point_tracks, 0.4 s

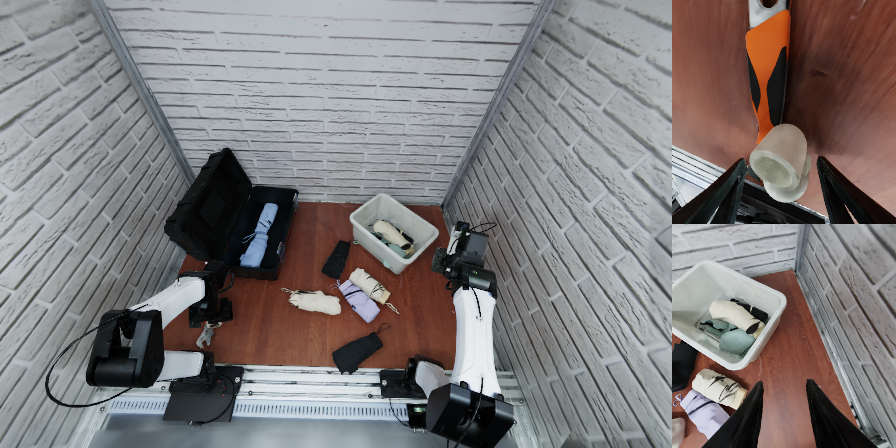R 330 104 782, 18 -5 98, 96 23 -16, 45. L -406 323 861, -24 69 69, 92 -7 39, 71. Camera 915, 3 -63 -78
0: (457.0, 267.1, 0.664)
1: (434.8, 255.8, 0.787)
2: (457.0, 261.3, 0.777)
10: (209.6, 304.5, 0.778)
11: (227.9, 318.9, 0.878)
12: (197.5, 324.7, 0.843)

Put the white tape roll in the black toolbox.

0: (457.0, 267.1, 0.664)
1: (434.7, 255.8, 0.787)
2: (457.1, 261.3, 0.777)
10: (210.4, 303.9, 0.782)
11: (218.0, 319.4, 0.872)
12: (211.4, 320.6, 0.864)
